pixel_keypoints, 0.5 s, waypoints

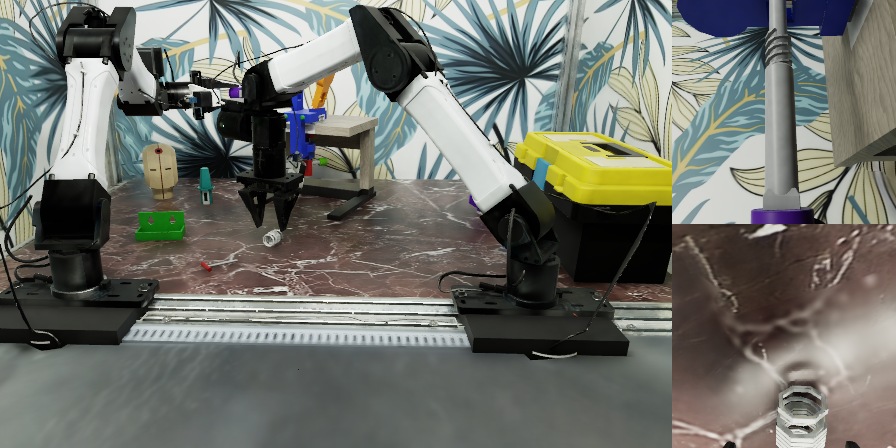R -118 -4 975, -2 94 34, 92 16 -37, 46. L -226 -287 1188, 95 -11 31, 1 95 31, 26. Camera 354, 0 -95 -32

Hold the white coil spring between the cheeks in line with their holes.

R436418504422510501452517504 L342309500399313497397299503
